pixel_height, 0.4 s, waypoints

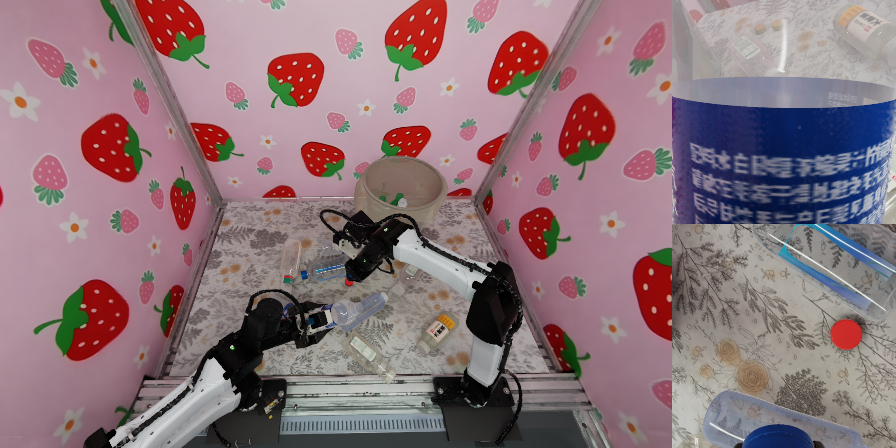R 45 725 403, -34 94 7, 67 19 72, 29. L -34 715 270, 82 39 42, 29 35 -89, 56. Camera 883, -1 77 64, 100 1 0

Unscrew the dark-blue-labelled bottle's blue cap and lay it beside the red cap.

R342275097478559493483 L326317168500500500497
